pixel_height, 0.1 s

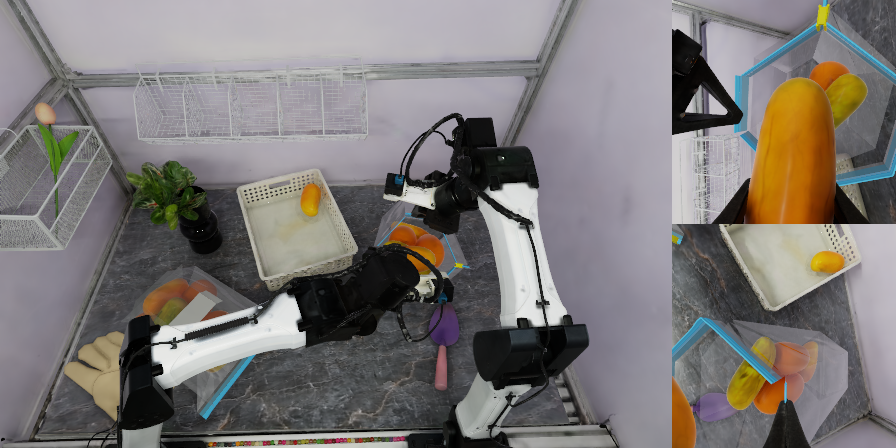R 157 567 489, -38 84 38, 21 -32 92, 1. L 105 590 396, 40 43 81, 1 88 -47, 45. Camera 875, 0 77 63, 100 1 0

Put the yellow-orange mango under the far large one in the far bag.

R418214309500500500499 L407256255501507506495
